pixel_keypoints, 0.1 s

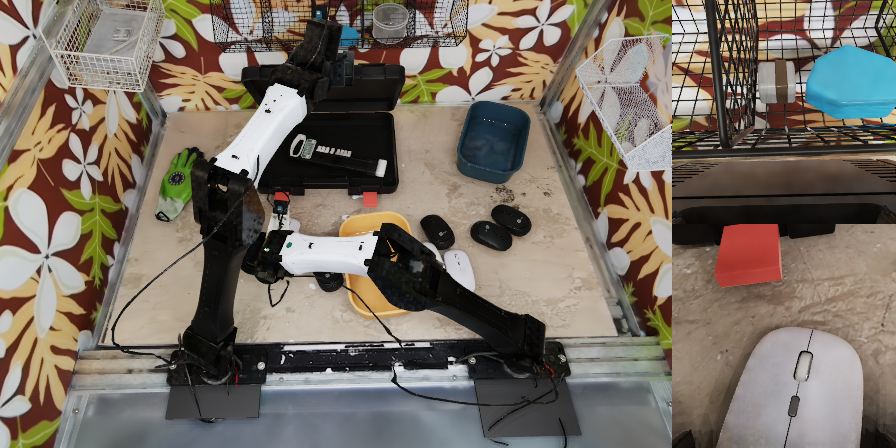R -129 37 977, 2 -28 96, 99 11 2, 85. L -30 -356 897, 3 -53 85, 100 2 -3, 85. Camera 869, -2 -52 -86

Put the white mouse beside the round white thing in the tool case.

R440550504424521505470529505 L483277501512260500461259500
